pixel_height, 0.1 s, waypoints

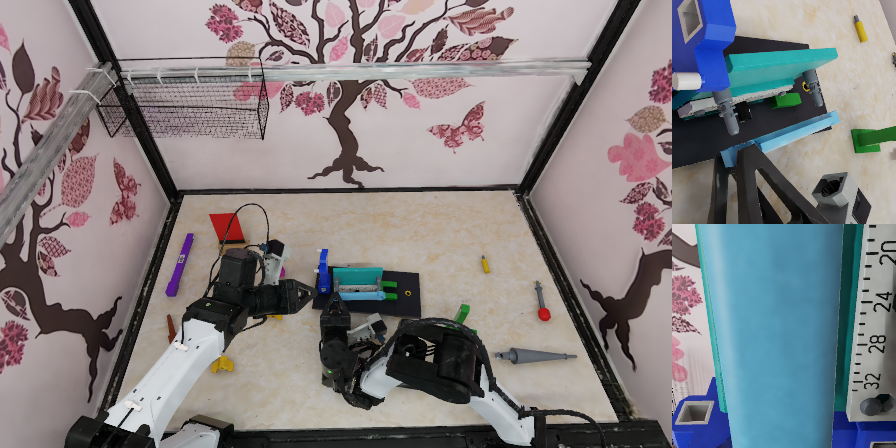R -4 808 431, 0 0 100, 0 100 0, 24. L -65 715 400, 73 54 43, 68 -66 -32, 22. Camera 894, 0 77 64, 100 0 0

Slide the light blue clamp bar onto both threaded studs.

R336300088501500500476 L307293179500500500499
